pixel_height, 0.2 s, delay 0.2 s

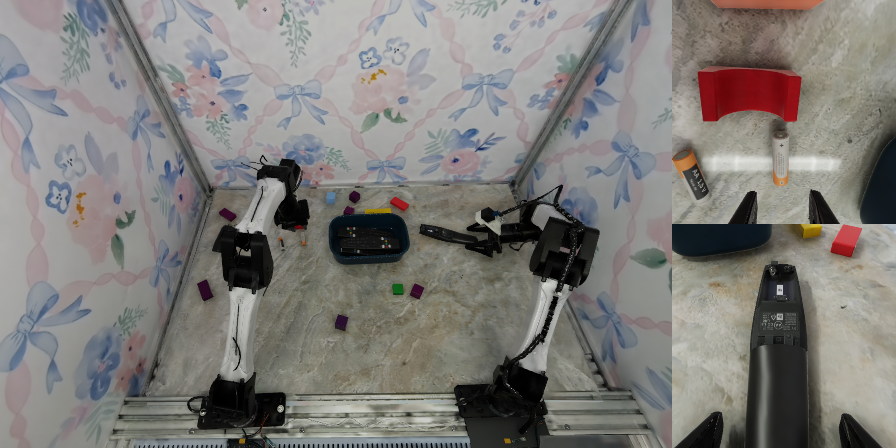R 414 861 593, -82 51 26, 29 -1 96, 66. L -136 816 612, 15 98 9, 98 -16 13, 32. Camera 882, -2 80 61, 100 2 0

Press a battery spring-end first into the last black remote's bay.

R469238018500499501501 L299227066500500500499
